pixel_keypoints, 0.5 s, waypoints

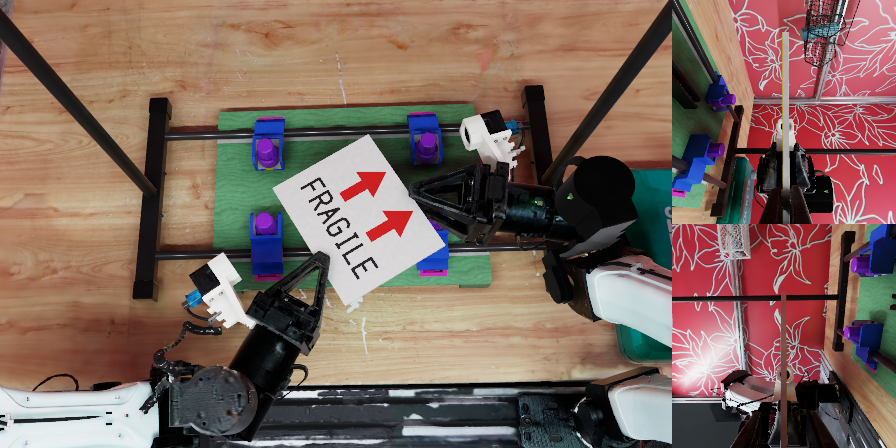R 95 -32 703, -99 -13 8, 3 32 95, 30. L -19 47 680, 49 -83 27, -3 -32 -95, 4. Camera 846, -3 -32 -95

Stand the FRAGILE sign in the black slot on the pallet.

R642468507538433502537459508 L427707500482560503484566497
